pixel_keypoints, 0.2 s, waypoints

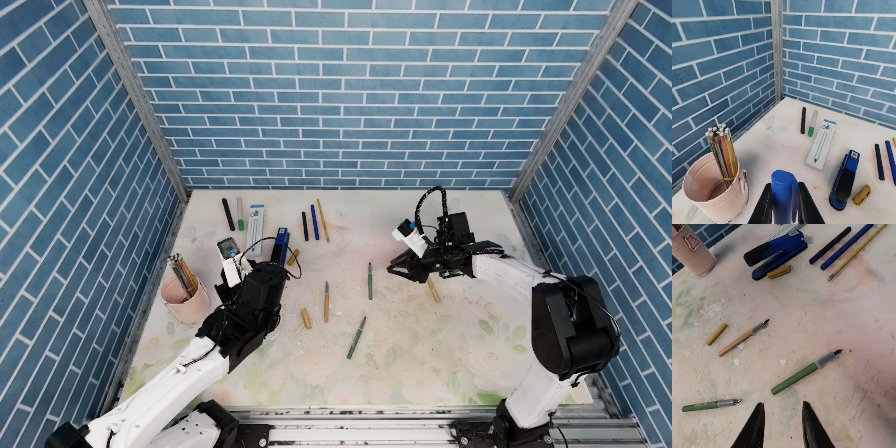R 152 109 910, -79 20 58, 46 -44 77, 25. L -224 82 752, -52 -50 69, 85 -41 34, 16. Camera 888, 1 -64 -77

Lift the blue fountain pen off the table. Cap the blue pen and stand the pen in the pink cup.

R610557495570580522577572511 L401611480386558482377565489
